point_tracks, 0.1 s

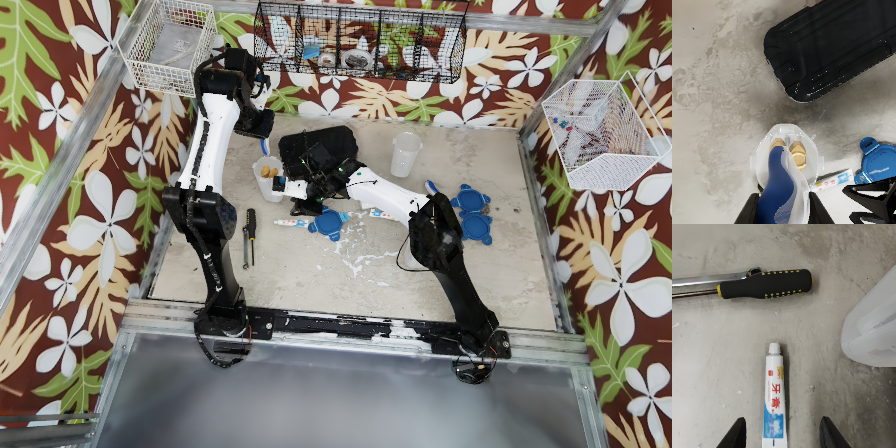R -117 -49 983, -65 32 69, 0 -90 43, 43. L -191 -233 892, 9 10 99, 96 25 -12, 26. Camera 944, 2 -47 -88
0: (320.7, 189.9, 0.900)
1: (293.7, 216.6, 0.969)
2: (295.0, 196.9, 0.996)
10: (244.7, 113.2, 0.773)
11: (269.7, 134.8, 0.889)
12: (252.7, 130.9, 0.894)

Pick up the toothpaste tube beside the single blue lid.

0: (321.1, 193.0, 0.915)
1: (295.5, 220.7, 0.983)
2: (296.6, 201.4, 1.013)
10: (244.4, 112.9, 0.772)
11: (268.9, 134.3, 0.889)
12: (253.4, 130.7, 0.894)
